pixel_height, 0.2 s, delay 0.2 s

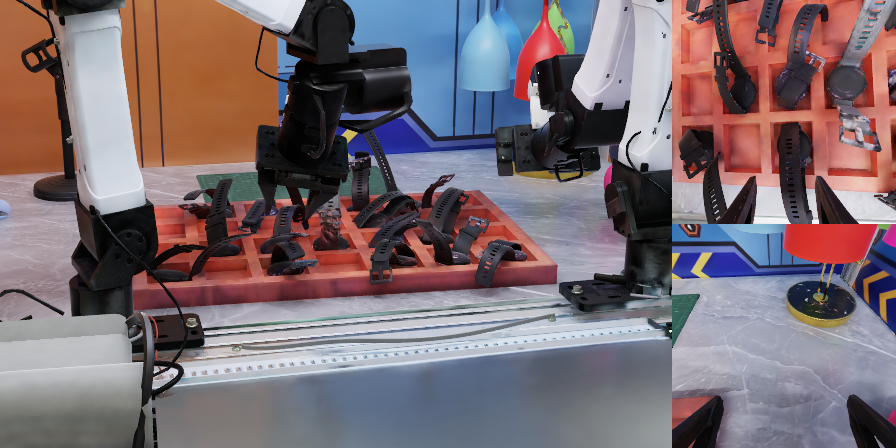R 289 389 1545, -5 40 92, 100 -4 7, 96. L -55 367 1225, -21 87 44, 98 17 12, 45. Camera 471, 0 30 95, 100 0 0

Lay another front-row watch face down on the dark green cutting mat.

R537157082 L286226077500499500501
